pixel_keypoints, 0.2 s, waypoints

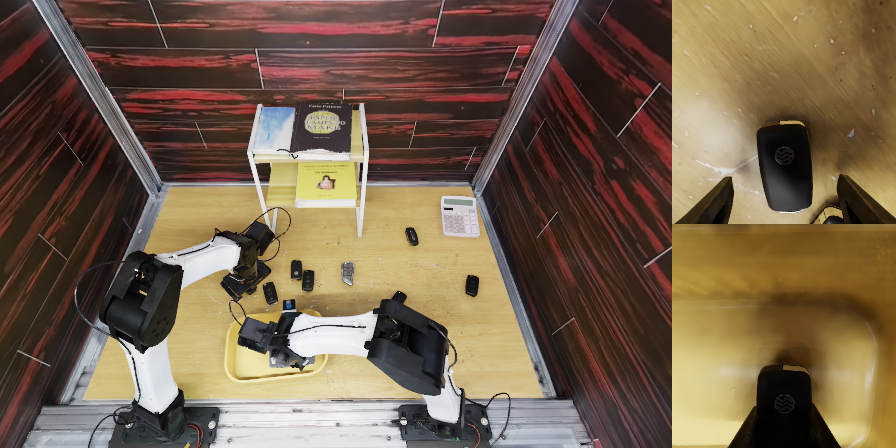R -103 320 847, -4 40 91, 100 -7 7, 33. L -249 175 964, -17 49 86, 67 -58 46, 71. Camera 891, 1 -62 -79

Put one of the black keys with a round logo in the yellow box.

R454689503450694504467692502 L409570508424573511398609506
